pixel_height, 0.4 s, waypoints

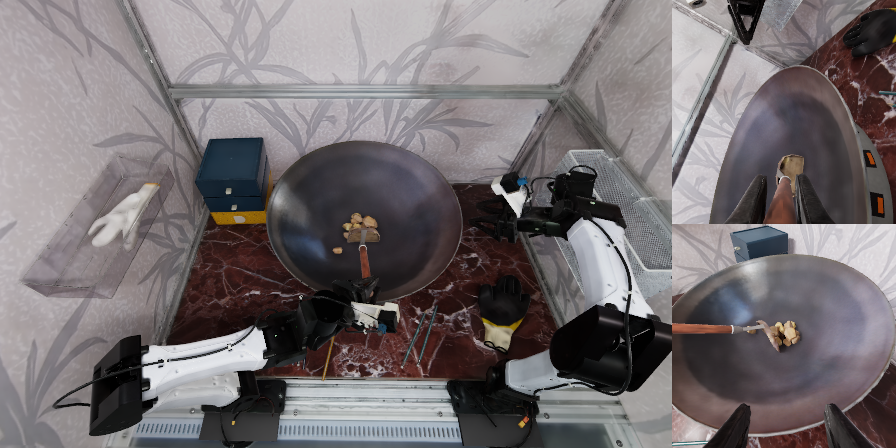R 338 580 465, -75 44 49, 55 1 84, 50. L 79 631 304, 72 23 66, 19 84 -50, 19. Camera 881, -1 80 60, 100 1 0

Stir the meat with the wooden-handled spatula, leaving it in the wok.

R478214301500500500499 L371272249502496505481
